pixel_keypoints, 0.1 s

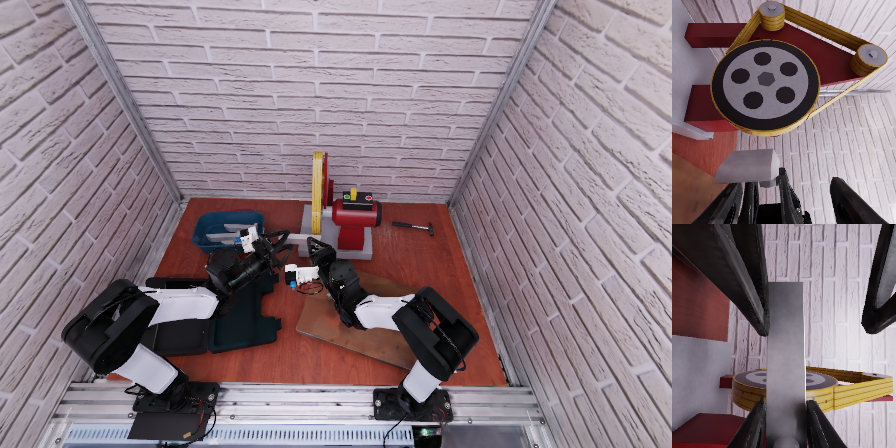R -70 59 839, -49 -66 58, 0 -66 -75, 27. L -139 49 821, 72 -55 43, 0 -62 -79, 63. Camera 887, 3 -65 -76

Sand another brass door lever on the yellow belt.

R494571499473528481472522504 L411565507443513524445535513
